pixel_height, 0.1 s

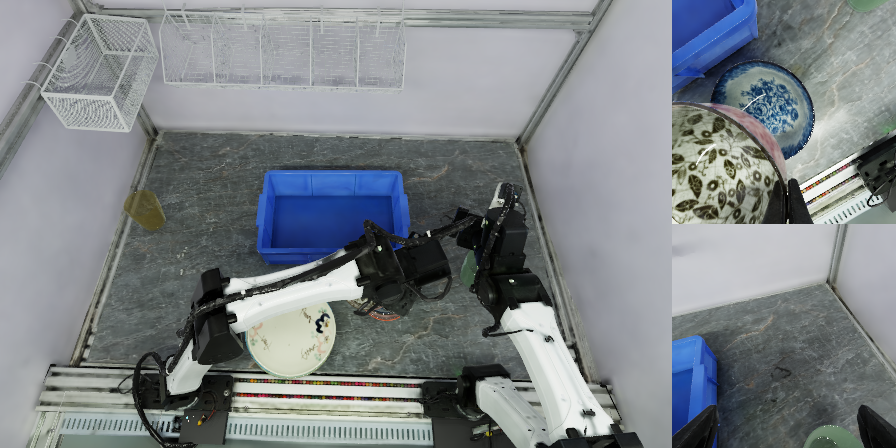R 311 700 426, 20 46 86, 96 9 -28, 94. L 115 748 272, 19 96 21, 83 -5 -55, 3. Camera 930, 1 86 50, 100 -1 0

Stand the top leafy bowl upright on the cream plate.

R489234211495521500500 L370297192503486510497
